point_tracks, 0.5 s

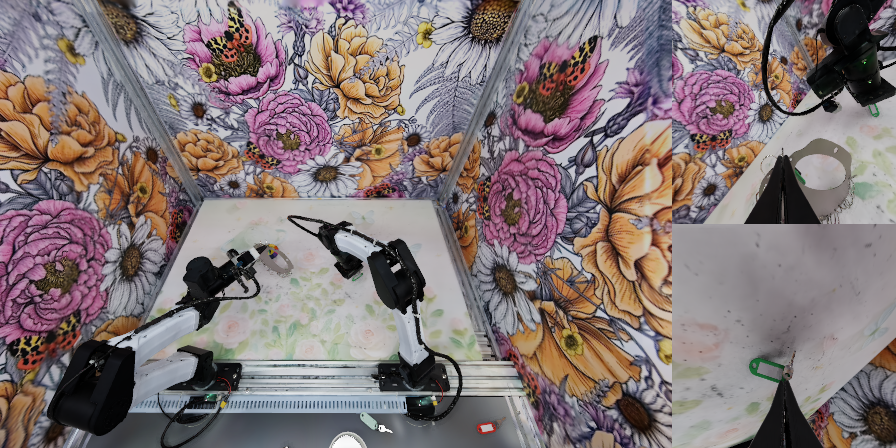R 81 170 934, 39 52 76, 75 -66 6, 1. L -227 76 796, 68 -55 49, 60 80 6, 2. Camera 875, 0 -65 -76
0: (346.4, 257.0, 0.843)
1: (356.1, 272.9, 0.933)
2: (360.5, 269.0, 0.935)
10: (227.8, 273.9, 0.737)
11: (264.3, 251.6, 0.796)
12: (260.0, 246.0, 0.795)

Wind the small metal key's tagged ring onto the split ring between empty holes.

0: (357.2, 255.4, 0.814)
1: (354.2, 268.3, 0.919)
2: (358.5, 264.9, 0.924)
10: (227.8, 273.9, 0.737)
11: (264.2, 251.4, 0.796)
12: (260.2, 246.2, 0.795)
